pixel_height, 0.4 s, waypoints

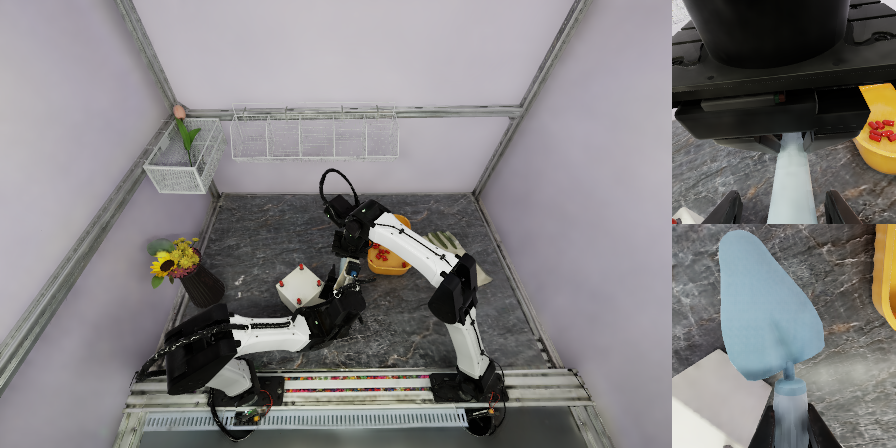R 27 720 459, -15 97 19, 97 18 -13, 19. L 14 709 398, 7 22 97, 94 30 -14, 47. Camera 877, 0 78 63, 100 0 0

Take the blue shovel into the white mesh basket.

R345255157500500500488 L343272165499503501501
